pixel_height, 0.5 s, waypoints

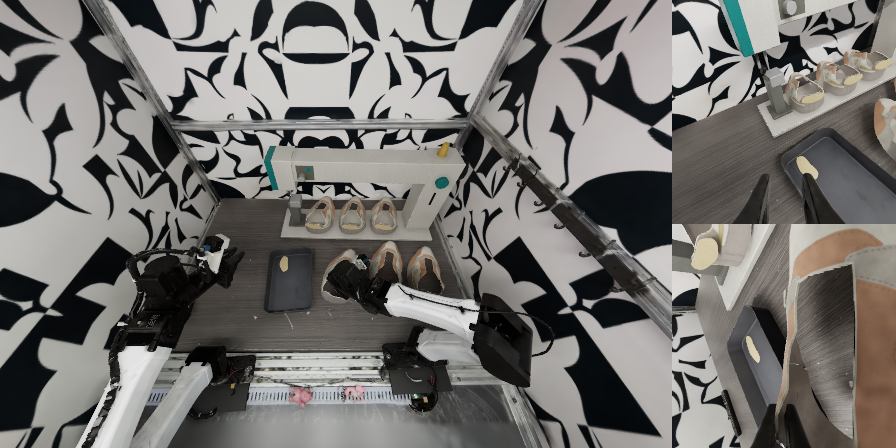R -10 683 314, -46 67 58, 55 73 -41, 5. L -289 532 313, 38 33 86, 88 16 -45, 22. Camera 802, 0 78 62, 100 -1 0

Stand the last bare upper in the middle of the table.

R336277091503505494495 L237253270
